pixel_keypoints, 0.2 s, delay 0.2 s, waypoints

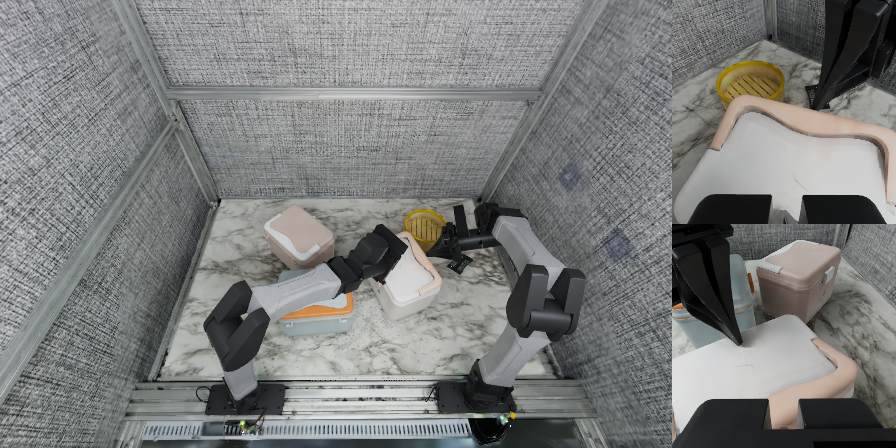R 285 93 865, -88 19 44, 15 -76 63, 0. L 155 130 841, 68 -9 73, 62 61 -50, 0. Camera 900, 0 -63 -77

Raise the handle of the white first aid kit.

R632530469588544465588536466 L525586514549579518546572518
